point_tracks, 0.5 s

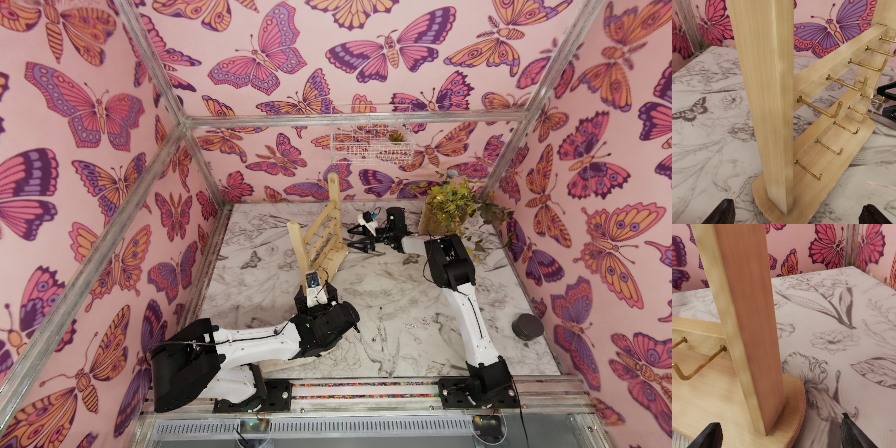R 56 53 1054, -98 9 15, 4 -69 72, 67. L -64 186 819, -20 -52 83, 98 -19 11, 69. Camera 904, -2 -64 -77
0: (382.8, 235.3, 1.036)
1: (350.8, 246.7, 1.023)
2: (350.9, 230.0, 1.085)
10: (320.6, 319.7, 0.719)
11: (329.3, 283.7, 0.824)
12: (299.5, 290.3, 0.814)

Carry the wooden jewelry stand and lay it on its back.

0: (383.2, 232.9, 1.048)
1: (352.8, 246.0, 1.024)
2: (350.5, 228.2, 1.083)
10: (317.6, 323.4, 0.726)
11: (324.3, 286.2, 0.830)
12: (294.7, 294.2, 0.817)
